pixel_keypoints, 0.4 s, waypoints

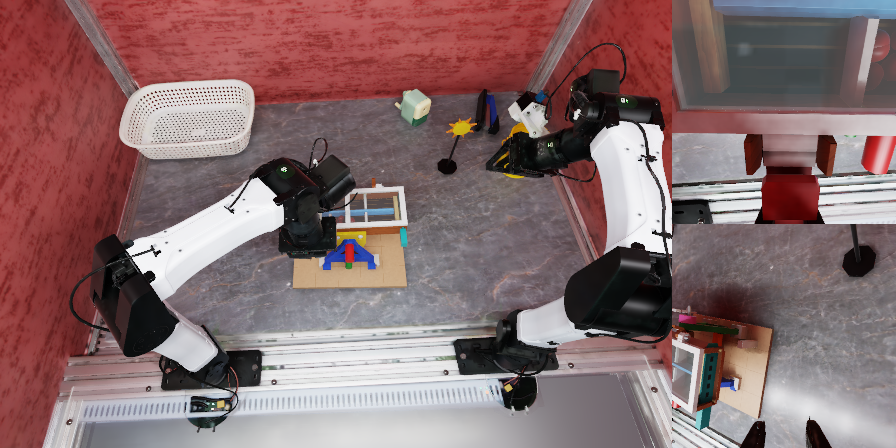R 311 -112 731, -45 10 89, 89 6 45, 20. L -42 57 746, 9 45 89, 100 -6 -8, 13. Camera 831, -2 -49 -87

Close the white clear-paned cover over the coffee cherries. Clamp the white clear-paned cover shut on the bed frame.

R719387499651411498669416501 L469498506484538506475538504
